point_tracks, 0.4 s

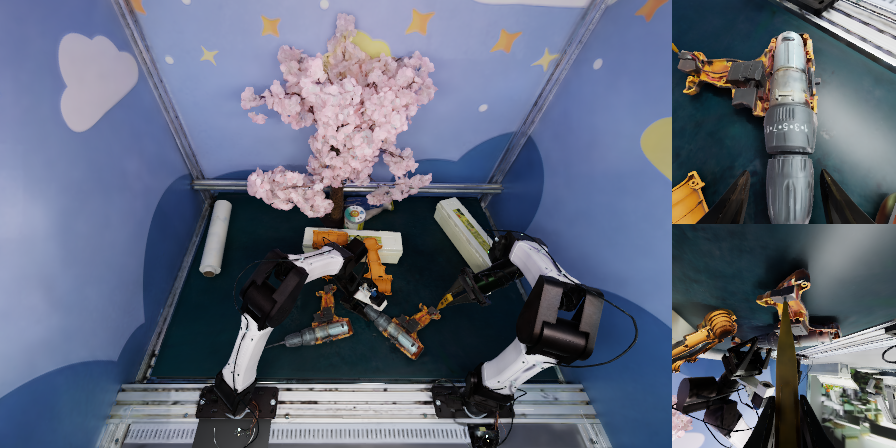R 316 210 806, -73 54 42, 30 81 -51, 17. L 109 263 882, 59 76 26, -66 64 -39, 57. Camera 882, 1 -64 -77
0: (490.2, 279.6, 0.756)
1: (446.0, 293.2, 0.816)
2: (452.5, 305.5, 0.797)
10: (349.0, 282.0, 0.851)
11: (363.9, 319.7, 0.867)
12: (379.4, 300.5, 0.897)

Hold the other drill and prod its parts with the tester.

0: (495.1, 268.1, 0.739)
1: (452.3, 286.5, 0.799)
2: (456.5, 293.1, 0.791)
10: (345.3, 280.3, 0.847)
11: (357.8, 319.8, 0.862)
12: (375.6, 299.0, 0.897)
